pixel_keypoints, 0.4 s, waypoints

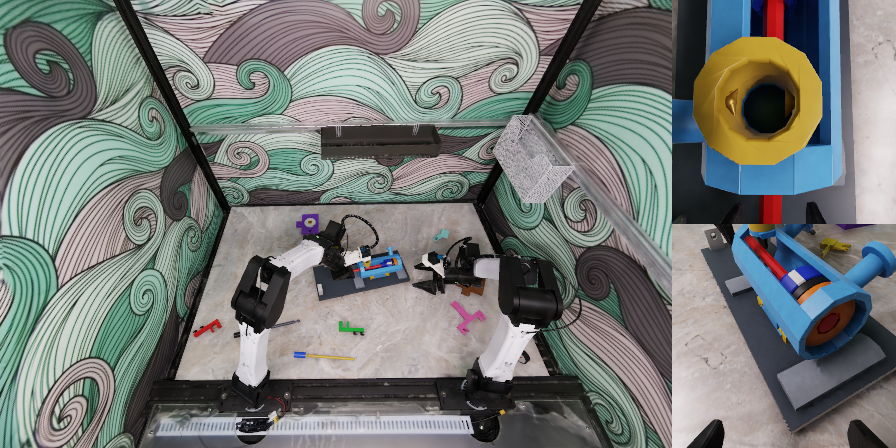R 283 182 947, -88 11 47, 26 -72 65, 69. L 51 171 959, 51 46 72, 22 74 -63, 36. Camera 905, -2 -64 -77

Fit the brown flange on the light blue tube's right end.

R617576500580596496581560503 L497552499517583494512559501
